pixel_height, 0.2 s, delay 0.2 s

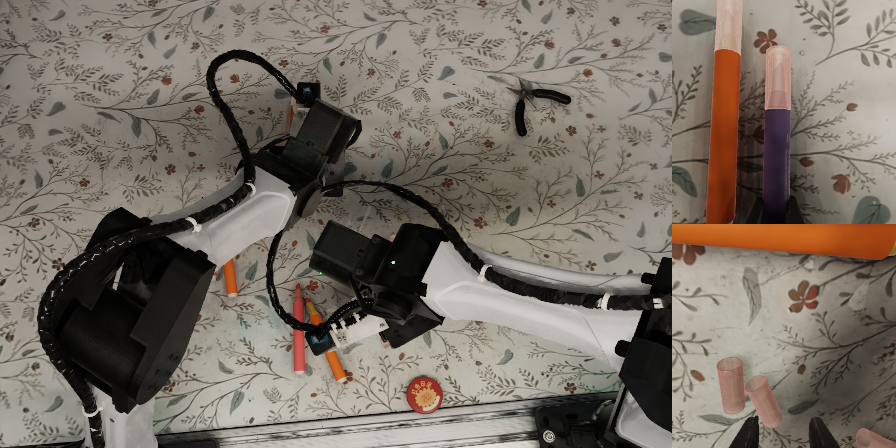R 66 807 131, -1 100 1, -47 -1 88, 27. L -42 834 353, 3 85 52, 100 0 -6, 14. Camera 849, -1 96 30, 100 1 0

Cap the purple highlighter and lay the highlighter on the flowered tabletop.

R392311042499500498499 L311162016500500500486
